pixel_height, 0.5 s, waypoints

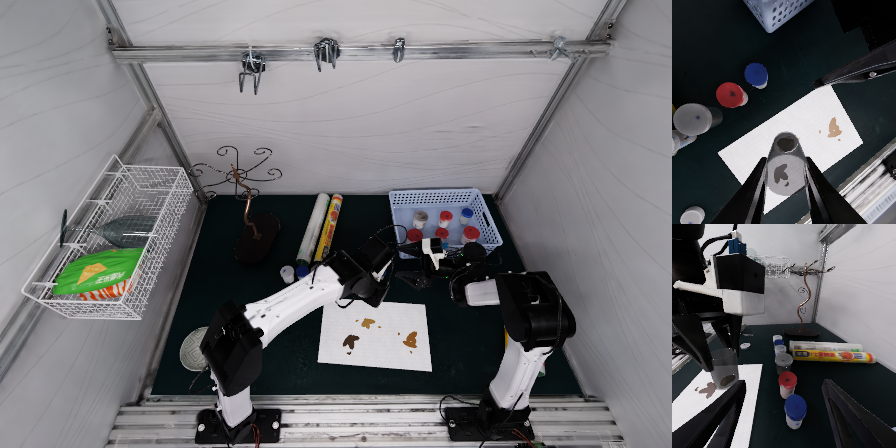R 177 749 456, -99 -1 17, 17 -2 99, 78. L 93 759 369, 33 91 27, 79 -11 -60, 38. Camera 905, -1 78 62, 100 1 0

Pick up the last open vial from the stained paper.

R355271146506476510499 L329273168502487466492
